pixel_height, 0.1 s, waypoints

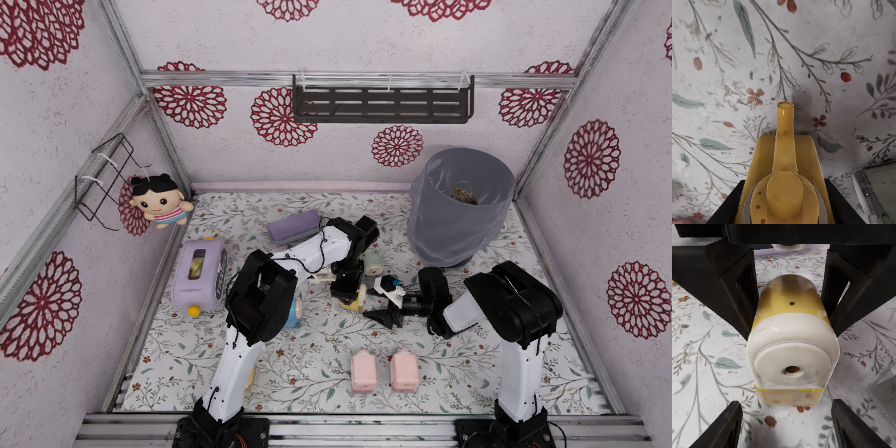R 93 854 441, -91 35 23, 25 1 97, 65. L 36 829 459, 8 100 -4, 25 1 97, 48. Camera 879, 0 76 65, 100 0 0

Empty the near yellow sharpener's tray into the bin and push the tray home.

R378303034501500499503 L349291060500499500490
